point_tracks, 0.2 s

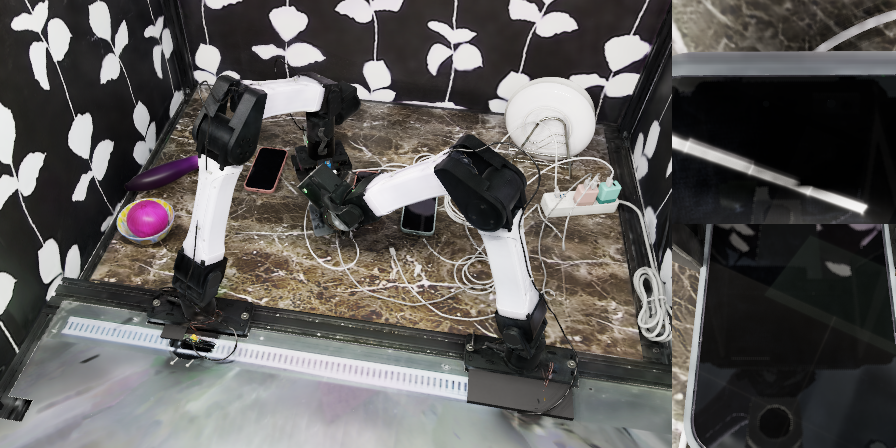R -12 -17 1323, -17 0 98, 96 -20 17, 33. L -31 -90 1379, 0 69 73, 96 -19 18, 75. Camera 1025, -1 -68 -74
0: (340.6, 215.5, 1.205)
1: (318.2, 218.6, 1.319)
2: (342.5, 213.6, 1.328)
10: (320.8, 140.7, 1.292)
11: (342.5, 179.4, 1.388)
12: (300.8, 187.1, 1.371)

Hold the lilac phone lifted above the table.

0: (340.6, 215.8, 1.205)
1: (326.0, 217.3, 1.322)
2: (335.1, 215.4, 1.325)
10: (320.4, 140.4, 1.291)
11: (333.5, 180.9, 1.383)
12: (309.6, 185.4, 1.373)
